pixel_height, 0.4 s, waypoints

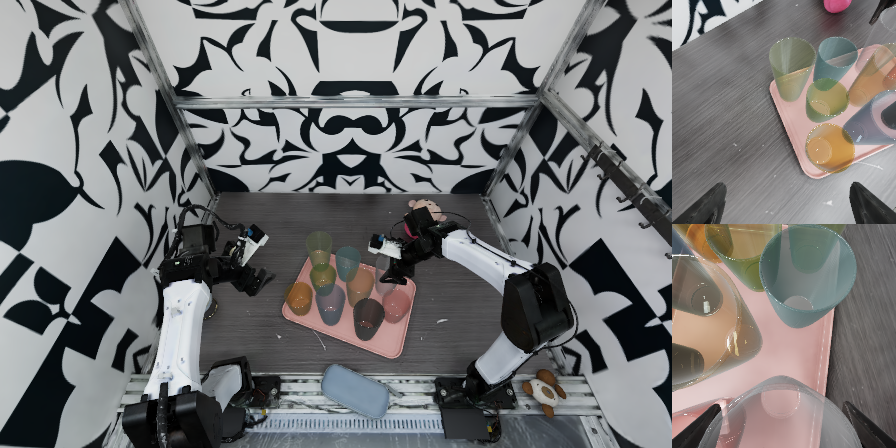R 149 765 457, -56 82 9, 18 1 98, 82. L -197 665 401, 48 71 51, 73 0 -68, 90. Camera 896, 0 78 63, 100 0 0

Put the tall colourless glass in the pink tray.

R385267128501501499508 L260266230500500500501
